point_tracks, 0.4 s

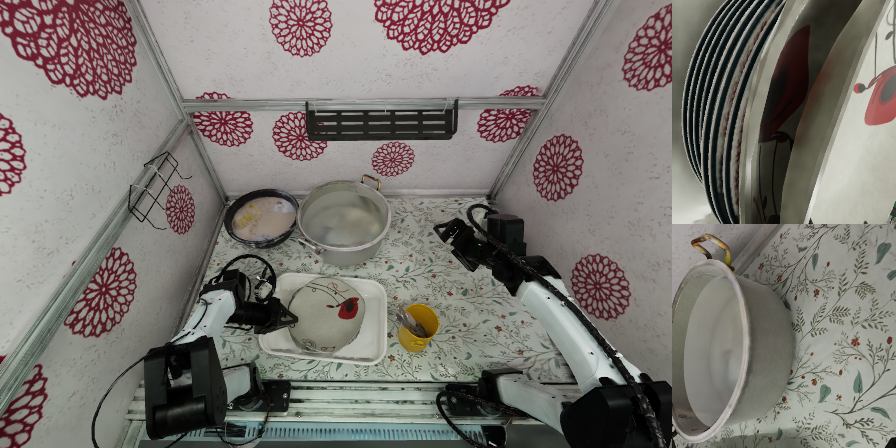R 311 44 770, -31 -19 93, 67 65 35, 94. L -122 267 774, 80 32 51, 59 -58 -57, 6. Camera 857, -2 -64 -76
0: (483.2, 252.3, 0.658)
1: (437.2, 226.7, 0.749)
2: (459.0, 252.7, 0.790)
10: (251.0, 313.3, 0.714)
11: (294.6, 318.1, 0.767)
12: (290.0, 321.7, 0.782)

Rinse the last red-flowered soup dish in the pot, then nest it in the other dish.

0: (483.2, 252.2, 0.658)
1: (437.2, 226.6, 0.749)
2: (459.0, 252.7, 0.790)
10: (249.7, 314.0, 0.717)
11: (291.3, 320.7, 0.779)
12: (282.9, 325.4, 0.797)
